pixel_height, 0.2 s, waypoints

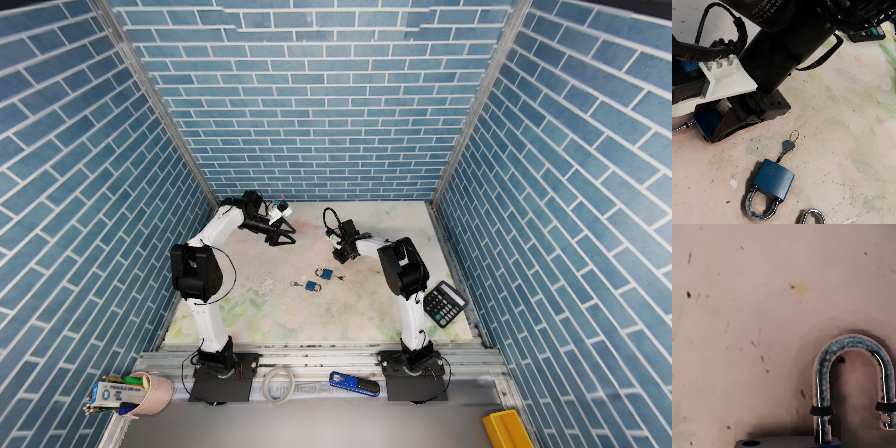R 7 888 564, -36 87 33, 68 0 73, 37. L -165 685 516, 88 47 -6, 13 -37 -92, 71. Camera 903, 0 77 64, 100 1 0

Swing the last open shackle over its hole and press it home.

R339255015499500499463 L292236218500500500501
